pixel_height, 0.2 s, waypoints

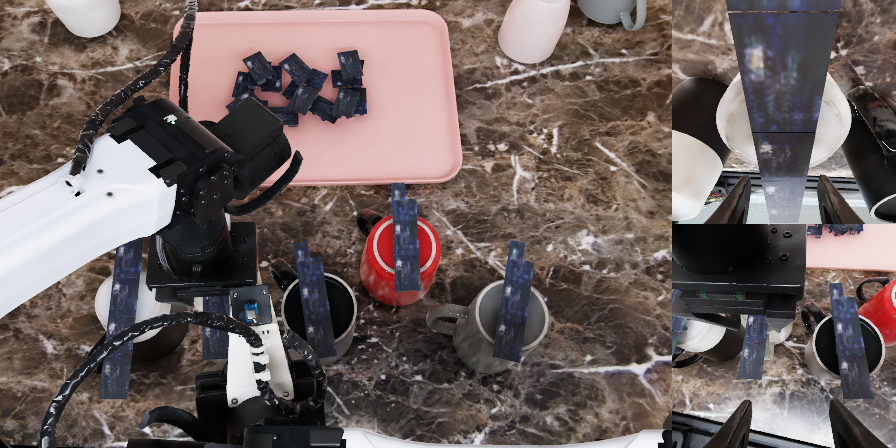R -60 634 115, -14 75 64, 99 6 15, 56. L -113 687 199, 1 99 -17, 100 0 6, 47. Camera 787, 2 93 38, 100 -2 0

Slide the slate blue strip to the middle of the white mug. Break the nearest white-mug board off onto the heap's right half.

R216381127509508497501 L215294100500500500501
